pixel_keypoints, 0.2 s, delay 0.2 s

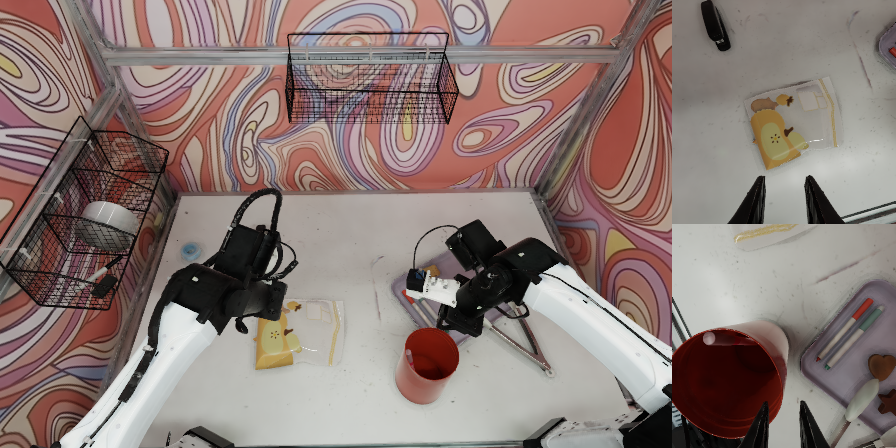R 208 188 756, -29 56 78, 36 -69 63, 23. L -127 137 739, 13 20 97, 97 19 -17, 30. Camera 890, -1 -64 -77

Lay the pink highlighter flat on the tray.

R649632469606685467608649473 L411606500445612501422605499
